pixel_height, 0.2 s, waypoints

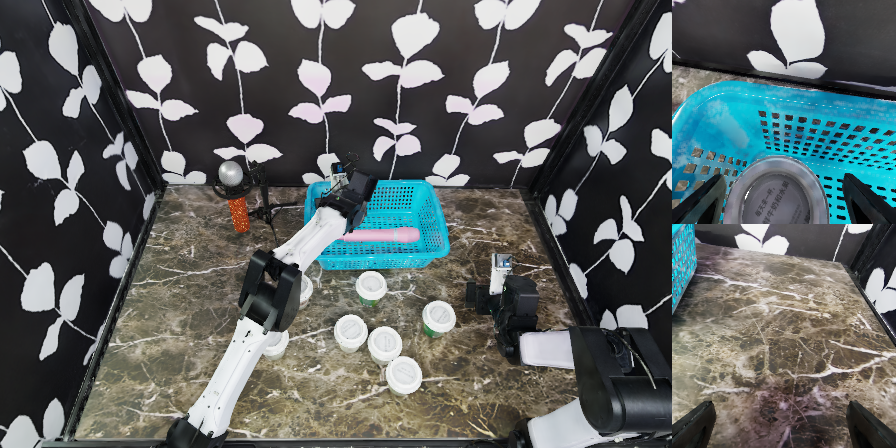R 391 819 498, 13 47 87, 99 -13 -7, 94. L 18 794 724, -17 64 75, 97 0 22, 85. Camera 879, 2 77 64, 100 -2 0

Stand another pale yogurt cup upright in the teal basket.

R491283060 L337194140501503500502
